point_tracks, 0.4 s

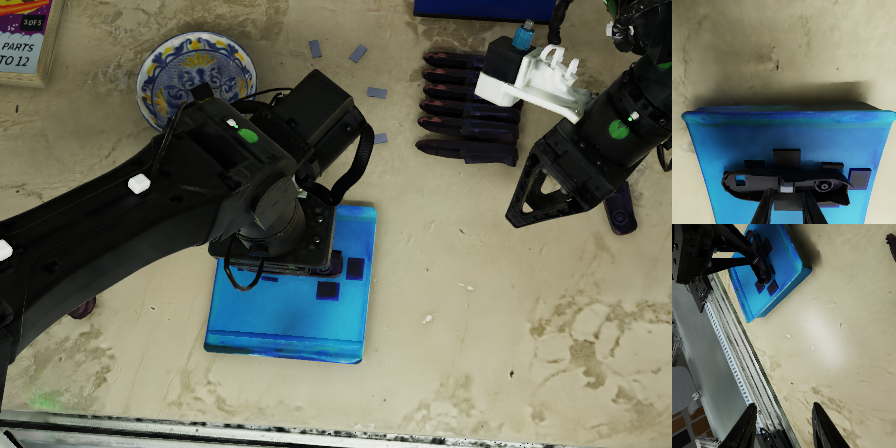R 163 -18 758, -53 56 64, 53 -37 76, 39. L -43 26 842, 12 29 95, 98 9 -15, 18. Camera 860, -4 -31 -95
0: (637.8, 111.7, 0.681)
1: (517.7, 215.7, 0.736)
2: (543.9, 190.7, 0.781)
10: (264.5, 212.5, 0.728)
11: (309.2, 254.1, 0.839)
12: (269.3, 250.2, 0.845)

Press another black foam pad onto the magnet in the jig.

0: (637.9, 111.9, 0.681)
1: (517.9, 215.5, 0.736)
2: (543.6, 190.9, 0.780)
10: (270.7, 218.4, 0.747)
11: (300.4, 261.1, 0.859)
12: (279.7, 258.9, 0.862)
